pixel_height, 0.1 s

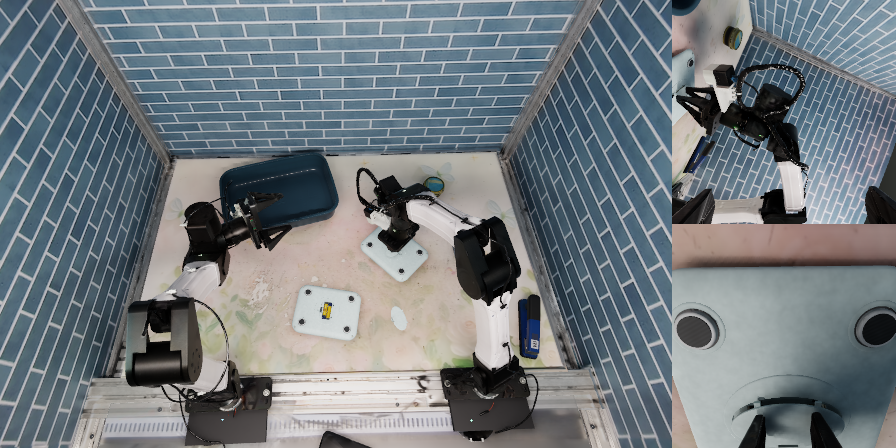R 157 947 494, -1 100 3, 71 -1 71, 24. L -140 744 476, 88 7 46, -14 -91 39, 87. Camera 980, -1 86 51, 100 1 0

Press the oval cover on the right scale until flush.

R394251001497500499499 L282213236500500500501
